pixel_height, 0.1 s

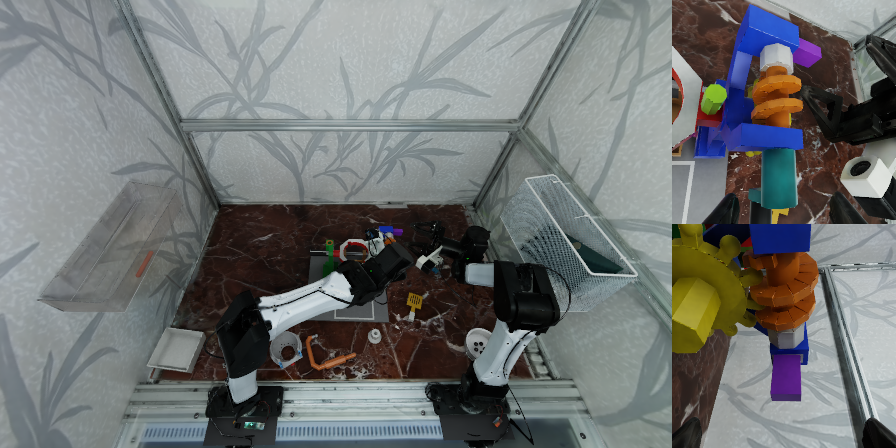R 245 706 541, -91 1 42, 1 -100 4, 92. L 157 678 421, 39 61 69, 86 -50 -4, 50. Camera 894, 0 77 64, 100 0 0

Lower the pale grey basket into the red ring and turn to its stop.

R417231217496498500501 L377256244501501501501
